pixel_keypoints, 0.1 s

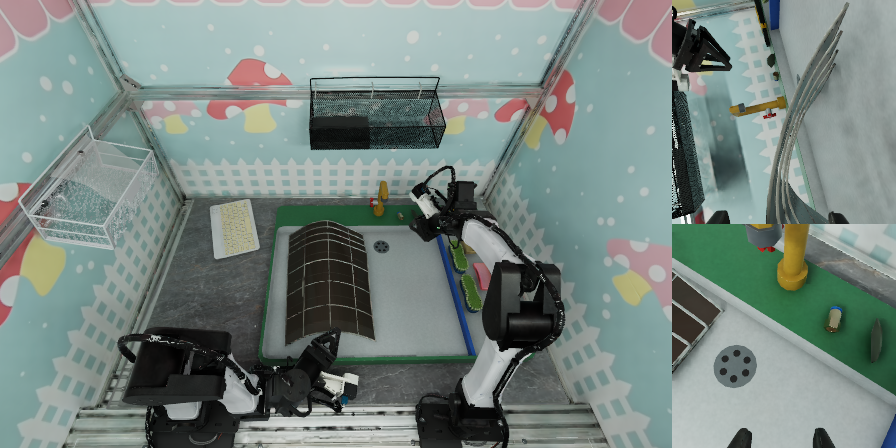R 237 -1 940, -38 0 92, 83 -44 35, 32. L -8 275 776, 56 -51 66, -29 62 73, 46. Camera 878, 2 -64 -77

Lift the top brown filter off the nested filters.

R614503461575512457588497465 L470723505498670498505656504
